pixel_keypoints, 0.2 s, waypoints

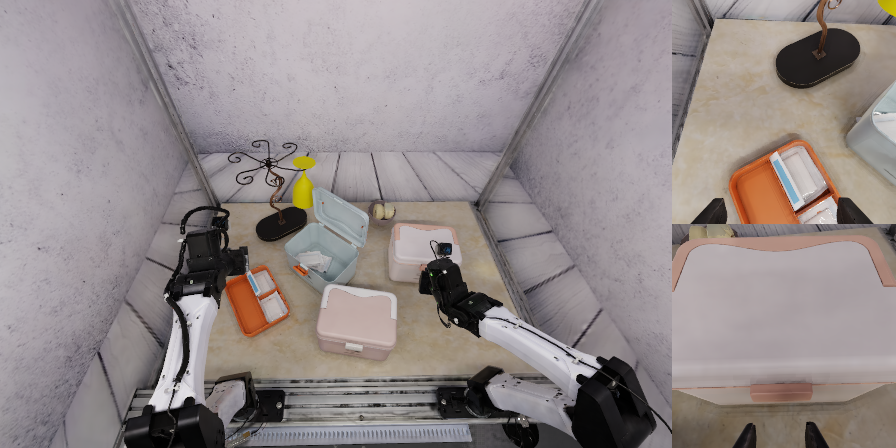R 289 143 851, 8 -25 97, 99 9 -6, 29. L -285 85 786, -7 -15 99, 100 -6 6, 60. Camera 900, 1 -65 -76

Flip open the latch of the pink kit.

R607601501586573502606575501 L383565500413544500384547500
